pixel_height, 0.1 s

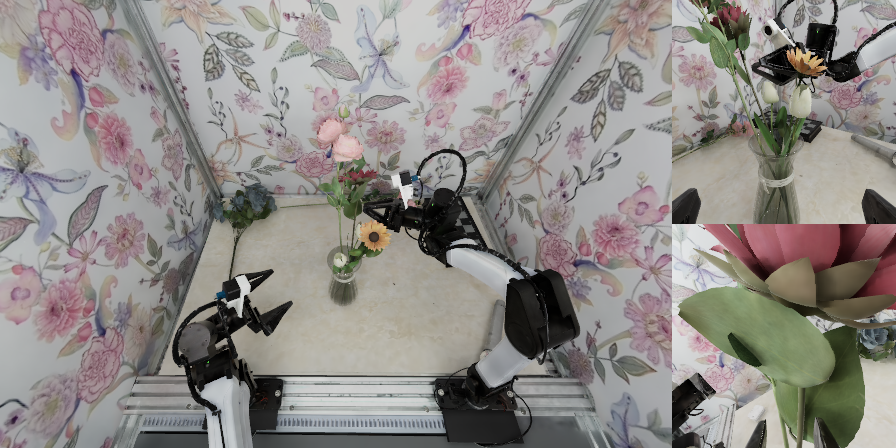R 86 547 506, -97 -5 24, 19 49 85, 26. L -137 597 299, 82 -10 57, 57 -1 -82, 95. Camera 882, 0 77 64, 100 0 0

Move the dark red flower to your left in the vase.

R362208327496502500499 L277289284
